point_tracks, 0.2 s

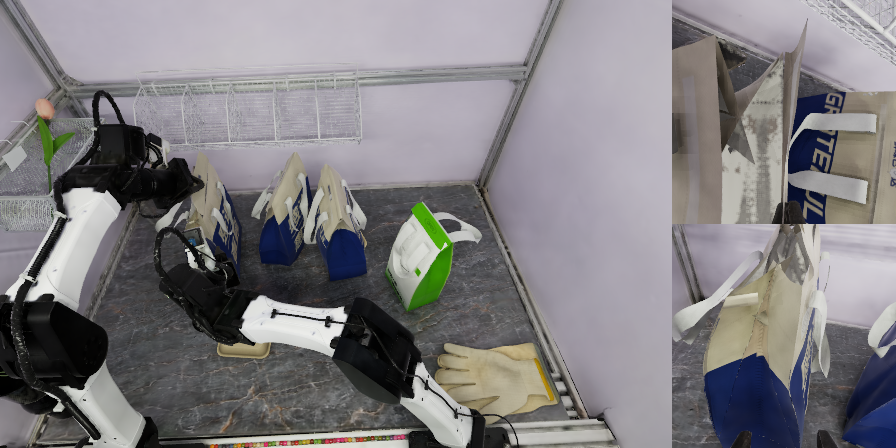R -273 66 753, -30 -52 80, 95 -27 18, 31. L -311 -89 780, 36 -10 93, 80 -48 -36, 1. Camera 824, -2 -64 -77
0: (210.6, 291.8, 0.657)
1: (198.3, 257.7, 0.748)
2: (222.1, 251.1, 0.757)
10: (152.6, 183.9, 0.669)
11: (201.2, 182.0, 0.777)
12: (195.1, 186.8, 0.784)

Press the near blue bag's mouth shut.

0: (210.6, 291.3, 0.658)
1: (198.1, 257.4, 0.750)
2: (222.2, 250.7, 0.759)
10: (152.6, 183.8, 0.669)
11: (201.0, 182.1, 0.777)
12: (195.2, 186.7, 0.784)
